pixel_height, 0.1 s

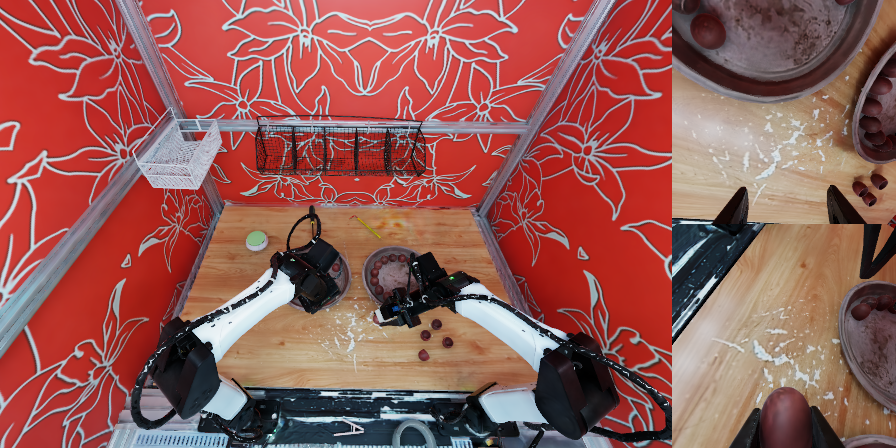R 129 726 302, -74 66 -9, -34 -25 91, 28. L -22 719 353, 27 94 20, 79 -34 50, 52. Camera 861, 0 75 66, 100 -1 0

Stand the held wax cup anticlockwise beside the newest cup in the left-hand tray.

R370307150493514526495 L337299169510525492501
